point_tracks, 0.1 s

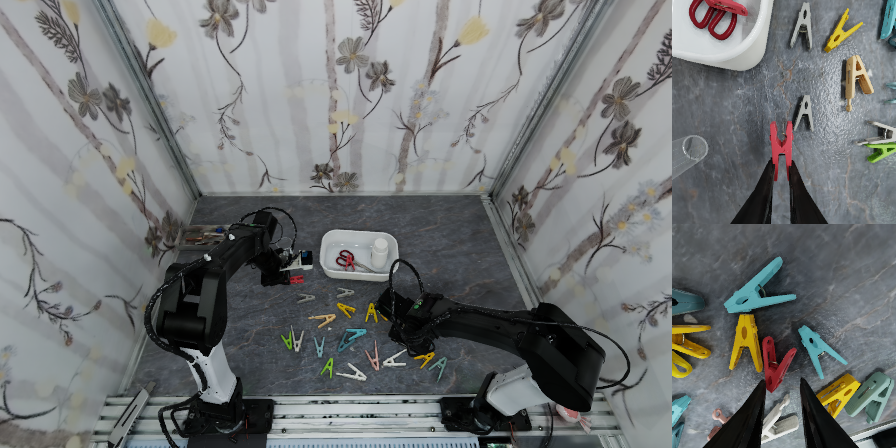R 196 317 862, 8 51 86, 88 37 -30, 34. L -146 163 926, 33 57 75, 11 77 -63, 15. Camera 891, 0 -64 -77
0: (413.4, 330.6, 0.759)
1: (398.3, 335.3, 0.870)
2: (417.2, 344.9, 0.854)
10: (266.0, 259.9, 0.836)
11: (286.5, 284.9, 0.915)
12: (286.4, 274.4, 0.937)

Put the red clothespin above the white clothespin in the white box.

0: (411.9, 332.4, 0.769)
1: (397.3, 337.0, 0.880)
2: (415.9, 346.5, 0.863)
10: (265.6, 256.8, 0.825)
11: (286.6, 279.8, 0.909)
12: (286.5, 273.8, 0.922)
